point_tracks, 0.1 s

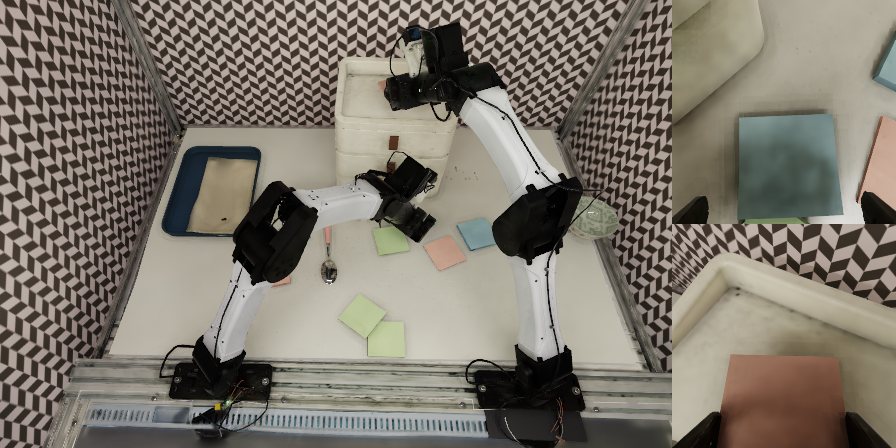R 148 -294 890, -29 -27 92, 93 -31 20, 75. L 177 -14 986, 40 15 90, 71 57 -41, 93. Camera 859, -2 -57 -82
0: (431.8, 86.9, 0.780)
1: (384.2, 94.4, 0.881)
2: (423.3, 83.6, 0.900)
10: (395.9, 208.9, 0.878)
11: (428.1, 231.9, 0.963)
12: (391.5, 205.2, 1.009)

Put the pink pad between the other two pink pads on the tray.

0: (431.4, 86.6, 0.780)
1: (392.5, 91.4, 0.885)
2: (414.8, 85.2, 0.895)
10: (395.9, 208.9, 0.878)
11: (428.2, 232.0, 0.963)
12: (391.5, 205.2, 1.009)
